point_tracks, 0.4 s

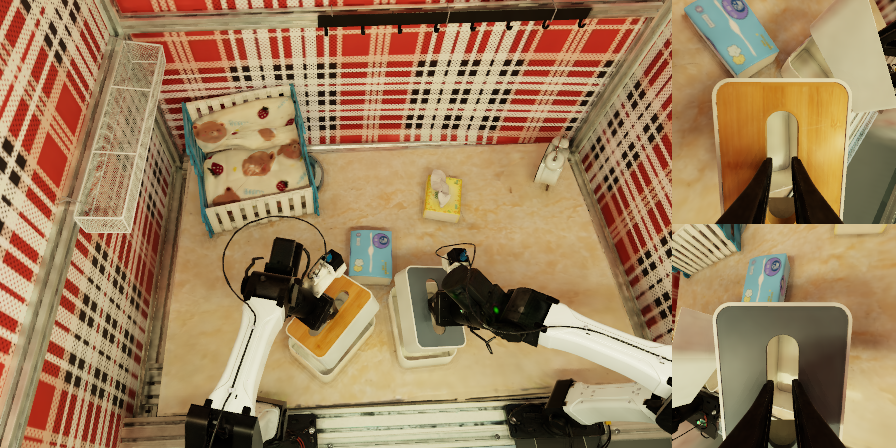R 210 167 1004, -36 5 93, 93 4 36, 18. L -15 179 998, 53 30 79, 69 38 -61, 19. Camera 1107, 0 -51 -86
0: (472.7, 310.6, 0.892)
1: (428.7, 304.2, 0.997)
2: (444.3, 303.9, 1.011)
10: (294.1, 300.1, 0.903)
11: (335.4, 314.5, 0.986)
12: (322.7, 305.4, 1.009)

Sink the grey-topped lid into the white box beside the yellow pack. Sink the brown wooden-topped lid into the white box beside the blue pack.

0: (468.4, 314.2, 0.914)
1: (422.6, 307.6, 1.015)
2: (441.6, 307.2, 1.034)
10: (295.2, 305.6, 0.922)
11: (338.7, 321.2, 0.999)
12: (323.8, 310.2, 1.029)
